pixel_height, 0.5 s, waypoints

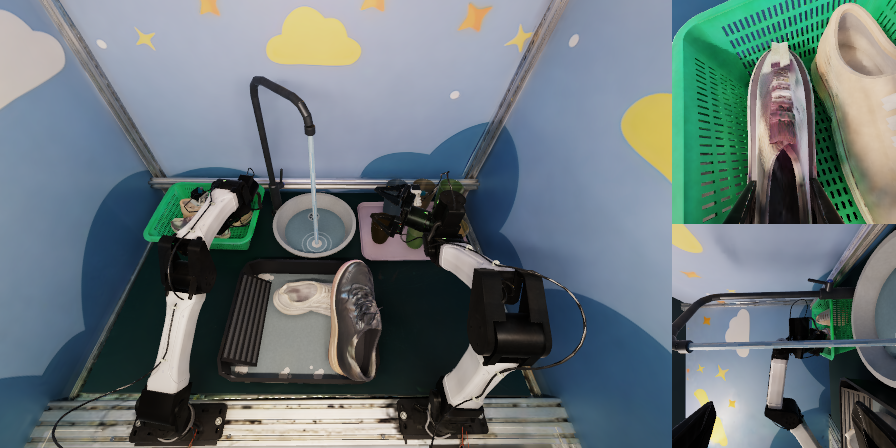R 121 534 510, -89 1 46, -1 100 -3, 96. L -396 707 568, -73 67 13, 32 17 93, 35. Camera 794, 1 77 64, 100 -2 0

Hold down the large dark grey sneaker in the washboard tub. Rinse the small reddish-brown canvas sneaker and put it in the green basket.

R377204260499500500501 L213227083500501490465
